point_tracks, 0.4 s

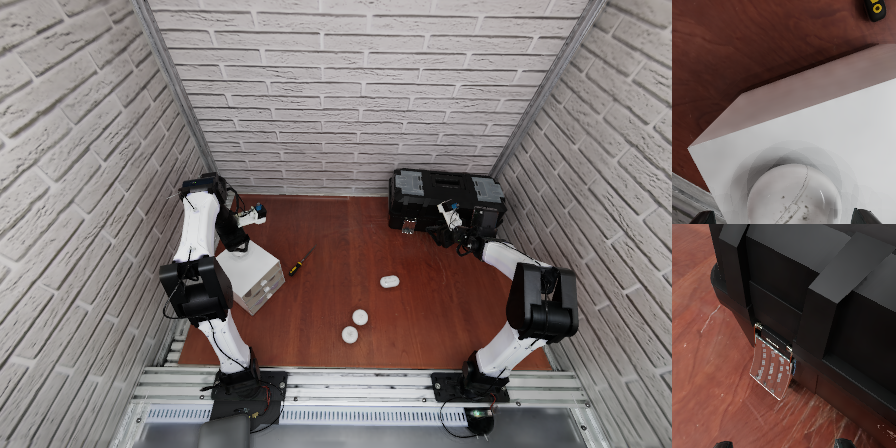R 346 11 949, -49 -23 84, 84 -41 37, 43. L -300 55 836, 8 55 83, 56 67 -49, 61. Camera 877, 2 -63 -78
0: (464.5, 236.3, 0.848)
1: (427.9, 230.8, 0.937)
2: (440.5, 223.4, 0.960)
10: (222.7, 220.1, 0.736)
11: (244.6, 251.0, 0.816)
12: (234.6, 232.9, 0.856)

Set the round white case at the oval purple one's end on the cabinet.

10: (244.4, 219.6, 0.728)
11: (264.1, 250.7, 0.809)
12: (253.2, 232.4, 0.848)
